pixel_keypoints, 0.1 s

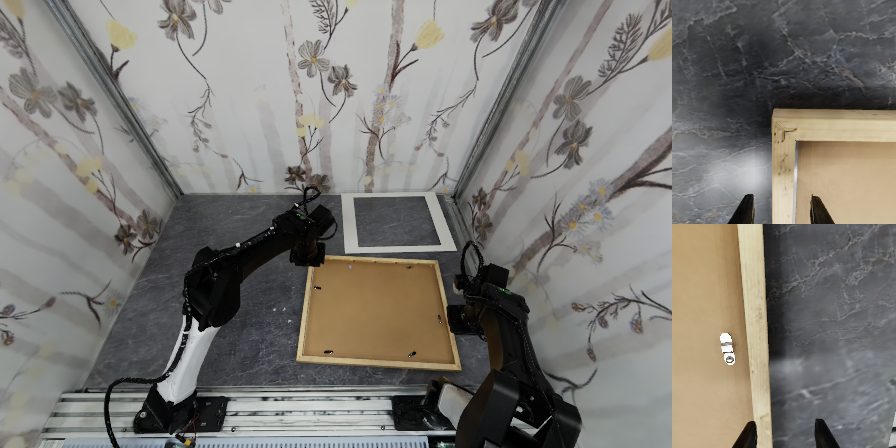R 340 276 731, 10 52 85, 99 -2 -11, 29. L -83 128 876, 1 51 86, 100 3 -3, 30. Camera 803, 1 -64 -77

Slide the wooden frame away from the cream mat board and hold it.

R638646501611662498633662499 L470533493480557495468556495
